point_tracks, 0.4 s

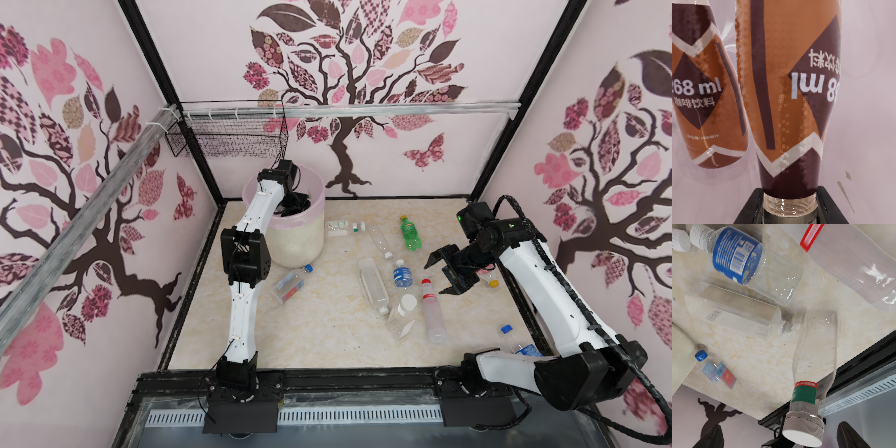R 263 143 710, -39 52 76, 43 83 -35, 65. L -109 -21 967, 34 43 83, 37 -88 31, 28. Camera 868, -1 -66 -75
0: (471.3, 258.8, 0.619)
1: (427.1, 264.0, 0.725)
2: (445.5, 293.3, 0.695)
10: (289.4, 201.1, 0.867)
11: (308.3, 212.3, 0.974)
12: (302.9, 223.9, 0.959)

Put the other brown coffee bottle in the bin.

0: (471.3, 258.8, 0.619)
1: (427.1, 263.9, 0.725)
2: (445.6, 293.5, 0.695)
10: (291.0, 205.6, 0.871)
11: (308.3, 218.5, 0.978)
12: (303.2, 228.7, 0.962)
